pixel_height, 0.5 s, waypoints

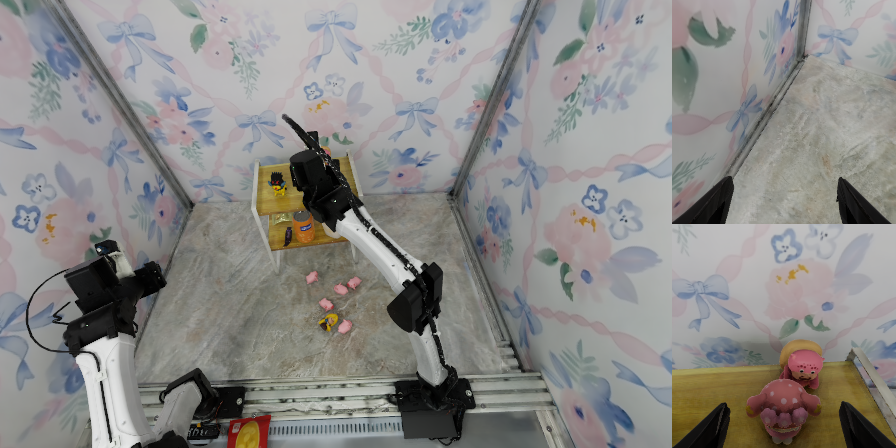R -72 498 607, -7 26 96, 100 0 7, 77. L -513 611 338, -36 57 74, 90 0 44, 77. Camera 892, -3 78 62, 100 3 0

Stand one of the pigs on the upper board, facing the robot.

R326184393481490489501 L141274281501500500499
